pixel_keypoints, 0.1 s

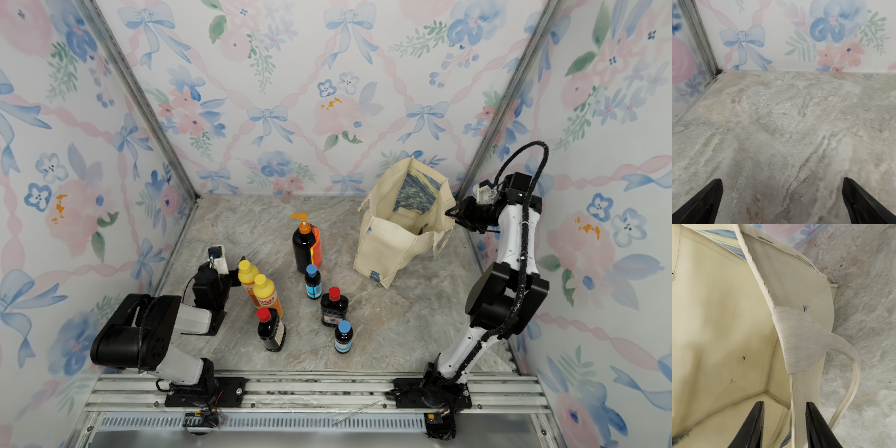R 356 -24 854, -41 0 91, 76 55 35, 28. L -355 121 924, -10 -56 82, 100 -6 8, 92. Camera 889, 1 -63 -78

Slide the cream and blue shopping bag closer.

R651488506612484508620495504 L384595500
